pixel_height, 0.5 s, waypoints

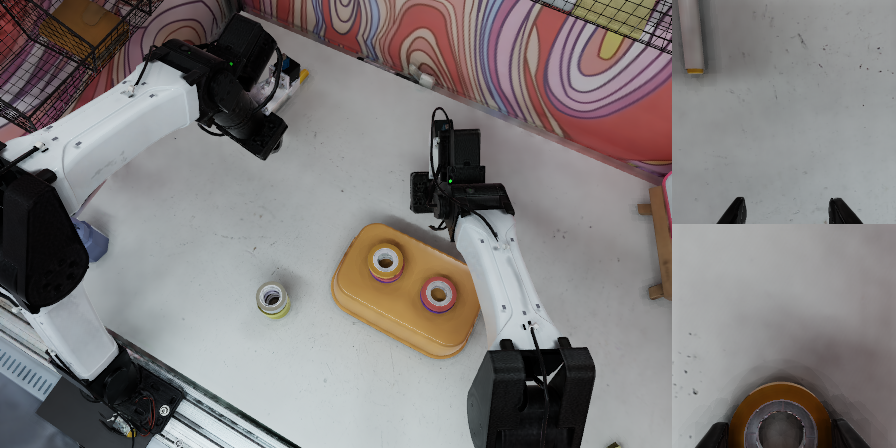R 168 725 356, -1 85 53, 100 -1 3, 54. L -125 632 403, 16 95 25, 80 2 -60, 42. Camera 742, -1 93 37, 100 1 0

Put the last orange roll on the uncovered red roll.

R436186046497500500490 L269077097506498494501
